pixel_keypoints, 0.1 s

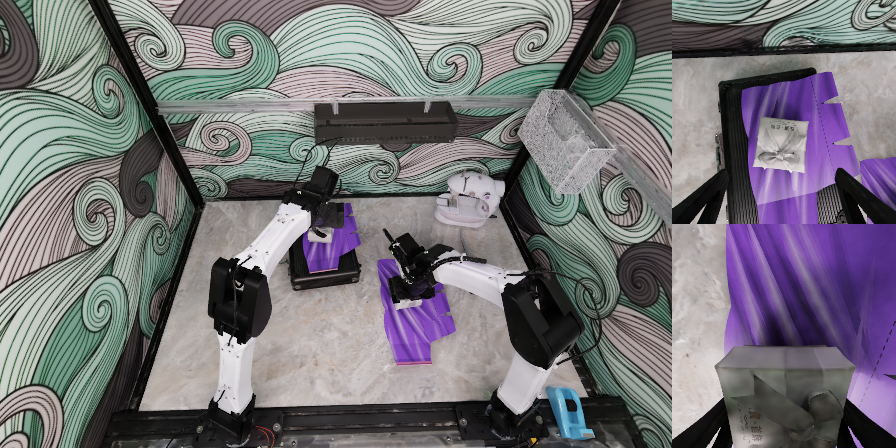R 200 205 923, -4 50 87, 99 -12 12, 70. L -46 -17 931, 3 9 100, 100 1 -3, 92. Camera 884, -1 -64 -77

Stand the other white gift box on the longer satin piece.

R579587514556612514583605511 L481484500505492500464491500
